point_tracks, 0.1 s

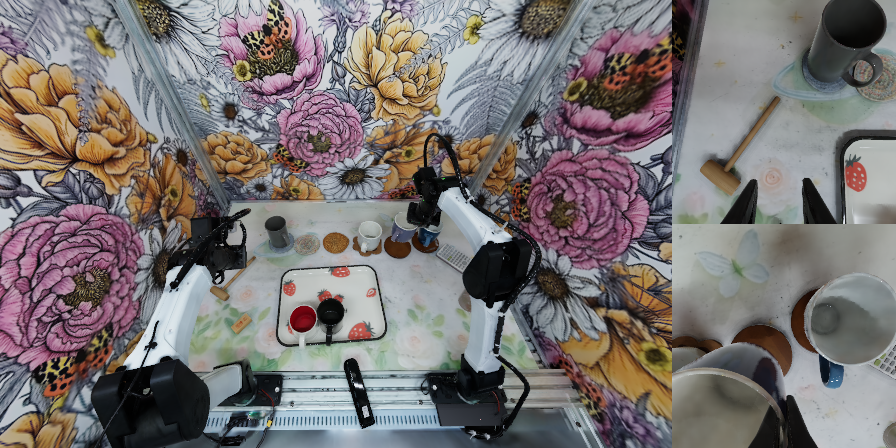R 294 0 832, 8 40 91, 96 22 -18, 6. L -305 102 717, -5 11 99, 100 -7 6, 32. Camera 794, 0 -65 -76
0: (427.1, 208.8, 0.723)
1: (414.0, 223.3, 0.835)
2: (421.4, 224.9, 0.830)
10: (220.3, 258.4, 0.598)
11: (246.1, 256.1, 0.718)
12: (229.1, 257.5, 0.715)

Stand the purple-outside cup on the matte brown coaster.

0: (425.1, 210.0, 0.736)
1: (413.3, 224.1, 0.848)
2: (418.9, 225.3, 0.845)
10: (220.4, 258.4, 0.598)
11: (246.2, 256.2, 0.718)
12: (229.0, 257.6, 0.715)
